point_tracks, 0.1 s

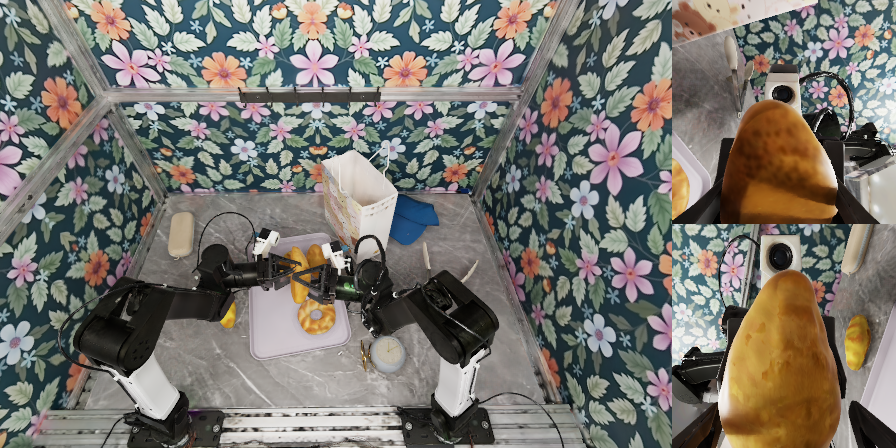R -86 141 803, -99 -12 4, -1 42 91, 90. L -96 112 813, 99 -9 7, 3 -42 -91, 61. Camera 893, 0 -63 -77
0: (349.7, 288.8, 0.799)
1: (298.2, 276.0, 0.753)
2: (302.1, 288.1, 0.853)
10: (246.9, 274.8, 0.805)
11: (295.3, 264.9, 0.777)
12: (297.9, 274.6, 0.850)

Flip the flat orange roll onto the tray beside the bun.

0: (349.7, 288.8, 0.796)
1: (298.6, 274.6, 0.750)
2: (301.6, 286.5, 0.850)
10: (246.9, 274.4, 0.804)
11: (295.5, 264.6, 0.779)
12: (297.9, 273.7, 0.847)
